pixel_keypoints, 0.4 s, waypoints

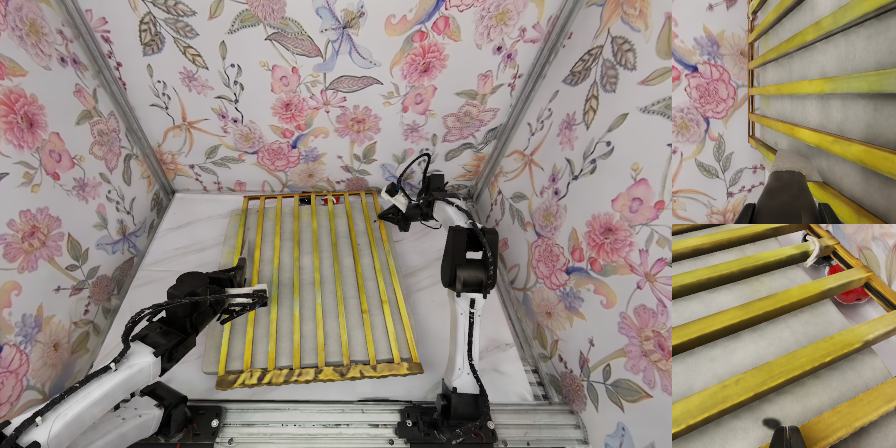R 149 -25 1011, -81 9 57, 36 -70 62, 0. L -239 127 784, 28 -39 88, 4 92 39, 33. Camera 842, 1 -66 -75

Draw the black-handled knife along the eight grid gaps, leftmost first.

R581486509545498512547491512 L369658460398621466398609486
